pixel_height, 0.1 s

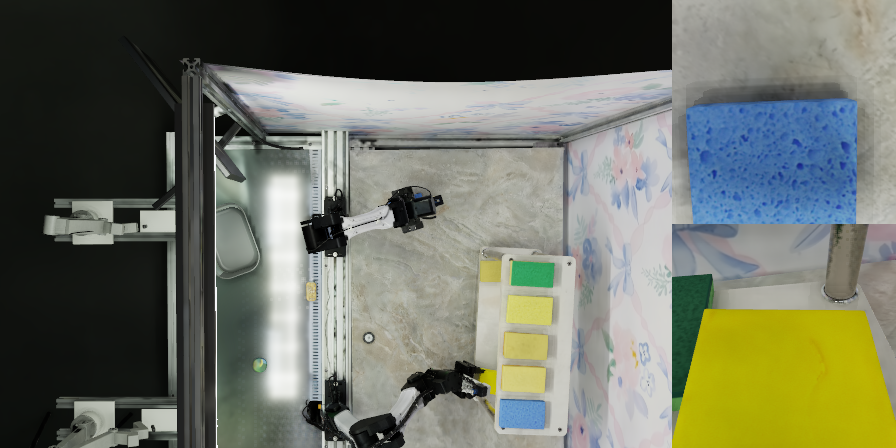R 460 1893 -533, 93 36 -12, -14 3 -99, 58. L 238 1949 9, 28 96 7, 30 -1 -95, 92. Camera 2005, 0 100 -2, 100 0 0

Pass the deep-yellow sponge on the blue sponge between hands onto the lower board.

R479378092498499505460 L418206043498499509501
